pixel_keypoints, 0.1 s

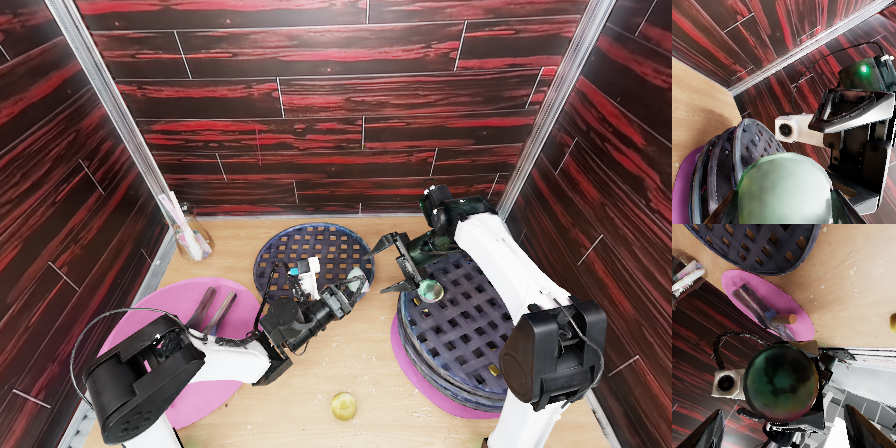R 89 104 680, -78 47 42, 44 88 -19, 77. L 45 129 695, 76 -54 36, 21 -31 -93, 58. Camera 796, -3 -70 -71

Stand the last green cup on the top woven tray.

R589537503530544502550602504 L478640500526584505516591496
